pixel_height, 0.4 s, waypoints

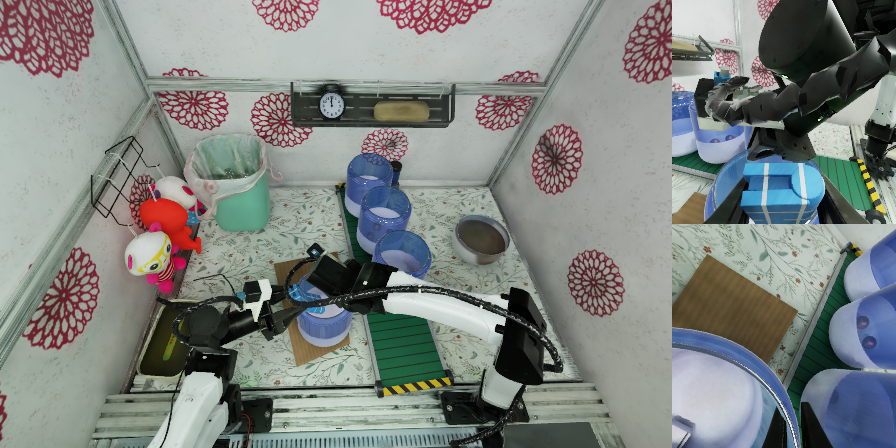R 33 701 394, -8 73 67, 71 -43 56, 9. L -69 641 299, 91 -8 40, 40 -3 -92, 45. Camera 888, 2 78 62, 100 -2 0

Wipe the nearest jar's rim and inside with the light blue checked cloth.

R341276182498501502491 L299275238489502503455
